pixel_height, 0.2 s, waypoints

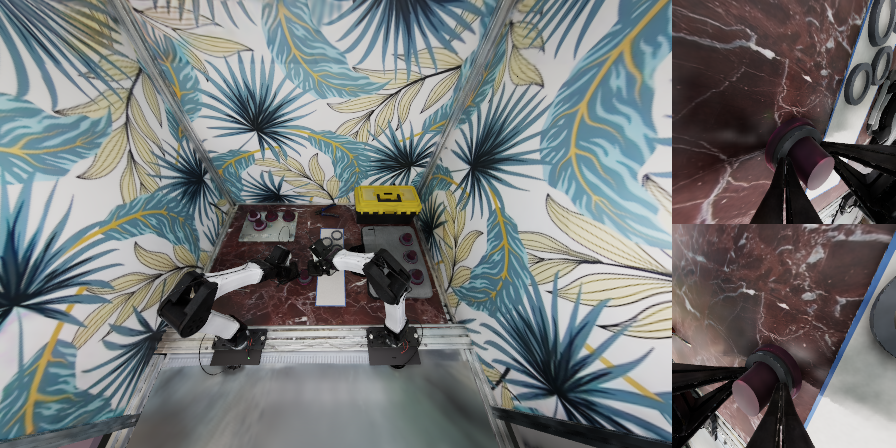R -105 855 375, -51 85 8, 85 49 21, 0. L -165 856 360, 44 86 24, 84 -49 23, 0. Camera 888, 1 79 62, 100 -2 0

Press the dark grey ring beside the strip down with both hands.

R312270058499498502500 L296274051500502499500
